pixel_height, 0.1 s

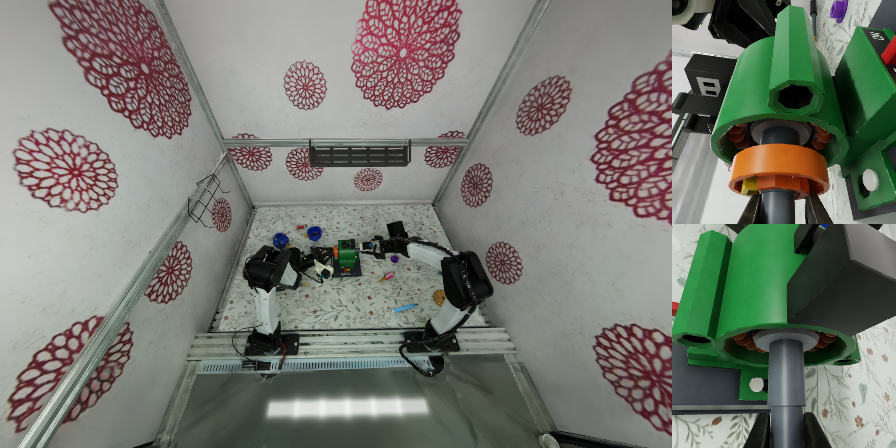R 130 771 496, -77 59 23, -5 -42 91, 18. L -25 777 490, 88 5 48, 2 99 -14, 25. Camera 878, 0 76 65, 100 0 0

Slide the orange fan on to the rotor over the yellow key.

R363250107500500500482 L329253102501502500531
